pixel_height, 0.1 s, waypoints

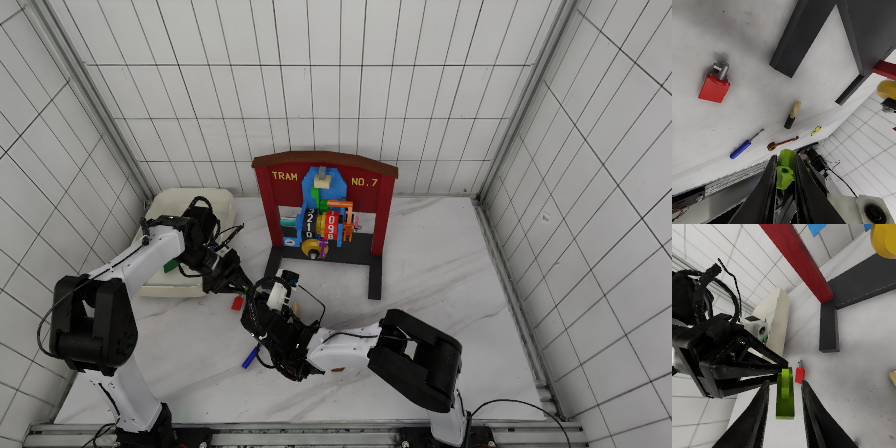R -188 750 411, -46 33 82, 70 70 11, 31. L -221 763 439, 59 80 -7, 74 -51 44, 17. Camera 880, 0 76 64, 100 0 0

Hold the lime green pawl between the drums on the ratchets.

R256292128500500500499 L246287116500501500483
